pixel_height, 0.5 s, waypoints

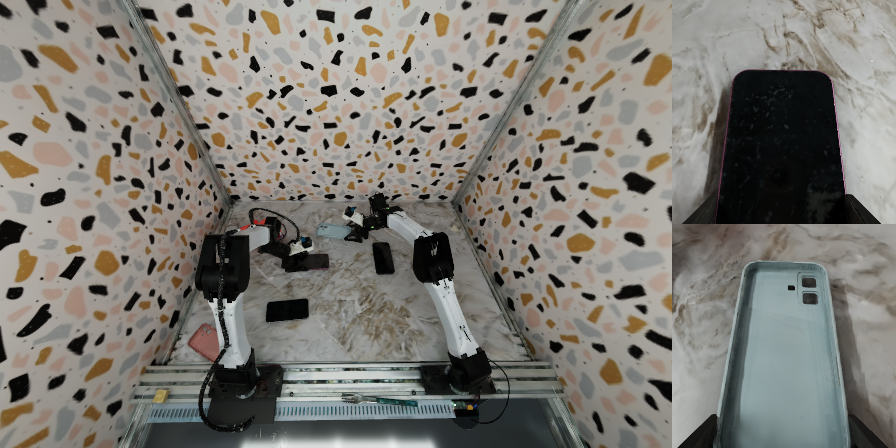R 64 763 590, -78 62 10, 18 7 98, 74. L -113 768 443, 70 71 2, 9 -7 -99, 71. Camera 794, 1 77 64, 100 -1 0

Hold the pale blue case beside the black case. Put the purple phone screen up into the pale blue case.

R355234084507493504482 L298263086506503500485
